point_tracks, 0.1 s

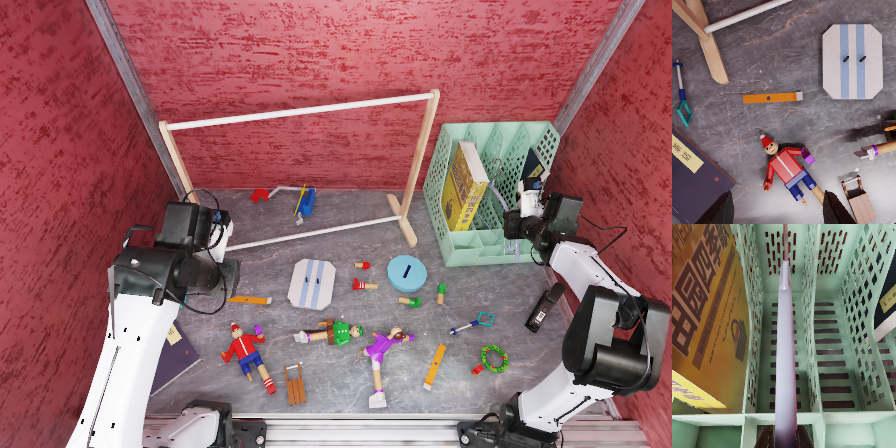R 455 -21 925, -6 -30 95, 100 -4 5, 10. L -218 102 683, 4 18 98, 99 12 -7, 50. Camera 890, 2 -63 -77
0: (537.4, 230.5, 0.811)
1: (504.2, 216.1, 0.924)
2: (515.5, 215.6, 0.926)
10: (196.3, 274.1, 0.565)
11: (240.8, 279.4, 0.681)
12: (205.5, 274.5, 0.686)

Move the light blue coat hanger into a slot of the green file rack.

0: (534.5, 229.9, 0.818)
1: (503.7, 216.1, 0.932)
2: (511.1, 215.8, 0.933)
10: (196.3, 274.0, 0.565)
11: (240.7, 279.3, 0.681)
12: (205.6, 274.5, 0.685)
